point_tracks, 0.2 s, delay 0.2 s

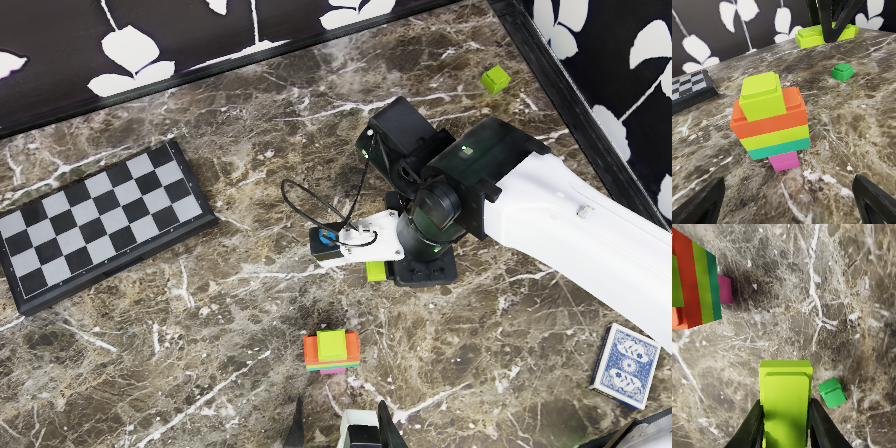R 72 45 673, -19 38 90, -10 -92 37, 31. L 6 215 657, -2 -76 65, 98 11 15, 92. Camera 763, 0 -39 -92
0: (431.8, 223.1, 0.564)
1: (400.1, 283.2, 0.663)
2: (394.2, 242.4, 0.682)
10: (344.1, 526.8, 0.579)
11: (388.1, 414.0, 0.666)
12: (292.3, 408.7, 0.648)

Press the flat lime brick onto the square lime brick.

0: (373.0, 291.0, 0.505)
1: (343.3, 327.8, 0.611)
2: (341.8, 309.3, 0.618)
10: (349.3, 534.5, 0.588)
11: (387.9, 409.0, 0.648)
12: (288.6, 419.7, 0.648)
